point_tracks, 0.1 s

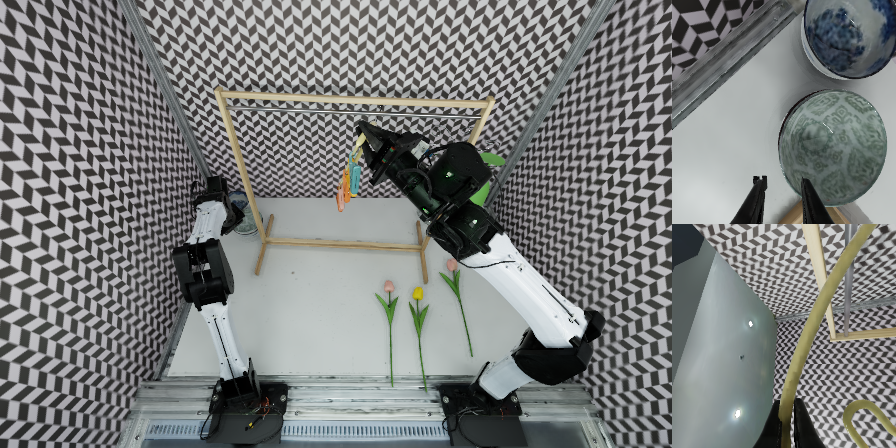R 50 -171 511, -63 -74 23, -36 54 76, 8. L -368 4 1005, -16 25 96, 69 -67 29, 28. Camera 902, 0 -62 -78
0: (410.0, 176.1, 0.484)
1: (367.6, 122.5, 0.501)
2: (360.7, 134.9, 0.522)
10: (224.6, 215.9, 0.891)
11: (237.1, 220.7, 1.012)
12: (226.3, 229.8, 0.999)

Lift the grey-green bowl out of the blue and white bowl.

0: (409.4, 180.6, 0.492)
1: (366.7, 129.5, 0.512)
2: (361.9, 138.0, 0.527)
10: (224.6, 215.9, 0.891)
11: (237.0, 220.8, 1.012)
12: (226.4, 229.7, 0.999)
